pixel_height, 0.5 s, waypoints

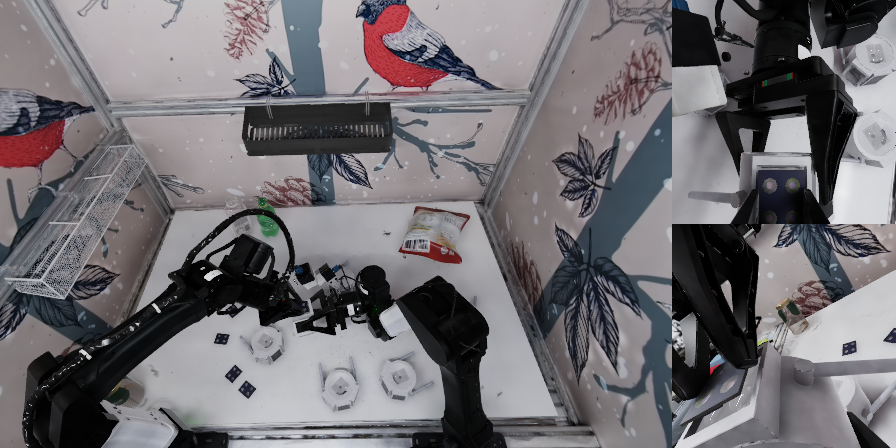R -96 751 352, -97 1 -26, -21 59 78, 78. L -108 693 351, 60 78 14, 26 -3 -96, 27. Camera 895, -2 76 65, 100 3 0

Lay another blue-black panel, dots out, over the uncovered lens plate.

R305317144500500500488 L297306202500500500515
